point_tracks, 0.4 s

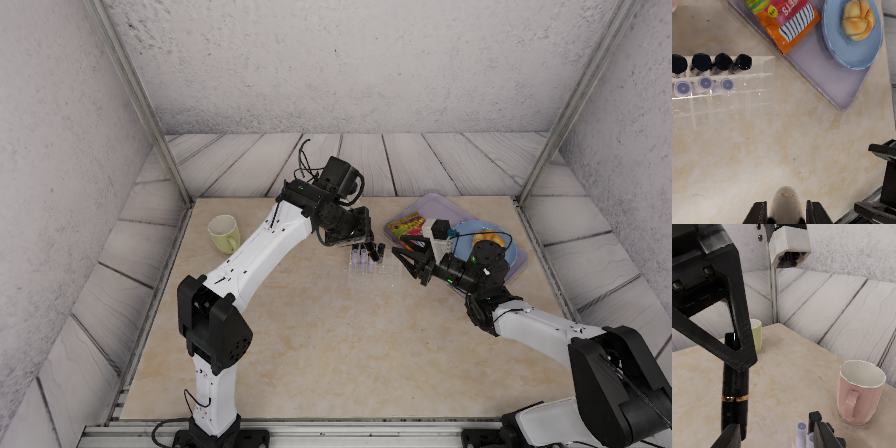R 148 48 800, -82 -41 39, 57 -60 57, 38. L 66 31 804, 55 32 77, 84 -20 -51, 19. Camera 887, 0 -66 -75
0: (452.6, 270.0, 0.753)
1: (395.7, 253.8, 0.783)
2: (407.6, 237.5, 0.816)
10: (336.0, 219.9, 0.712)
11: (372.9, 236.1, 0.794)
12: (357.7, 239.2, 0.814)

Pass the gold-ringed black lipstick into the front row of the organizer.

0: (470.1, 278.5, 0.771)
1: (414.8, 259.6, 0.811)
2: (427.6, 245.0, 0.843)
10: (339.4, 216.5, 0.719)
11: (366.1, 230.3, 0.818)
12: (358.0, 231.2, 0.827)
